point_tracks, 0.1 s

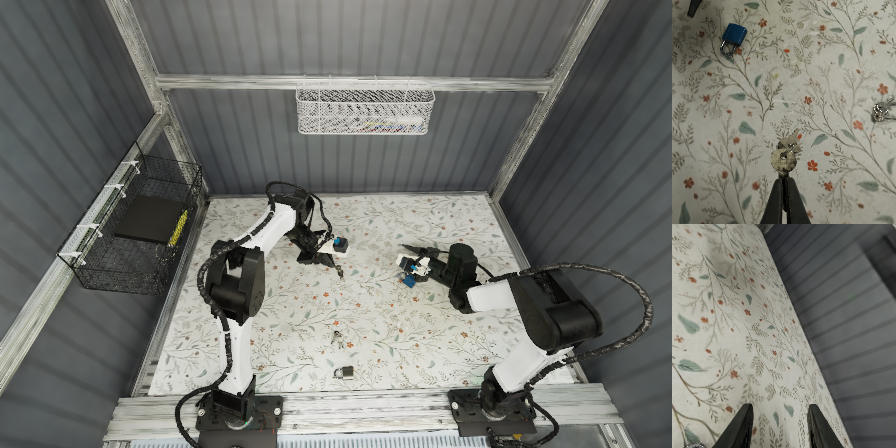R 203 86 936, -68 -36 64, 32 -93 -18, 39. L -17 113 901, 58 63 51, -35 76 -54, 5. Camera 890, 1 -65 -76
0: (439.5, 271.3, 0.860)
1: (400.2, 261.8, 0.942)
2: (407.4, 243.9, 0.931)
10: (303.7, 237.9, 0.839)
11: (328.7, 266.8, 0.894)
12: (331.7, 259.7, 0.907)

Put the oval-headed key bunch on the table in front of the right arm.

0: (427.0, 269.9, 0.851)
1: (384.9, 264.2, 0.914)
2: (386.4, 250.8, 0.894)
10: (306.3, 235.3, 0.828)
11: (333.2, 263.7, 0.881)
12: (335.6, 257.8, 0.892)
